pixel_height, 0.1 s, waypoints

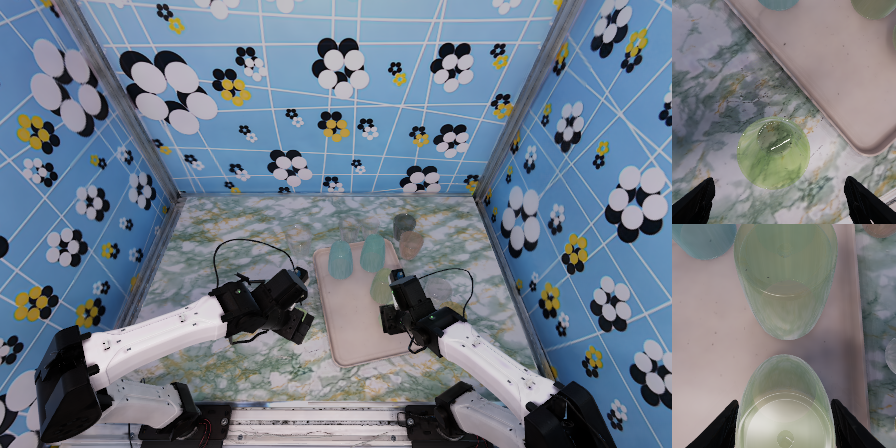R 153 802 352, -13 85 51, 98 3 20, 62. L -114 744 315, 23 91 34, 87 -4 -49, 91. Camera 876, -1 77 64, 100 1 0

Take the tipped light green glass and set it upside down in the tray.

R397317065496499497459 L289320127498500505501
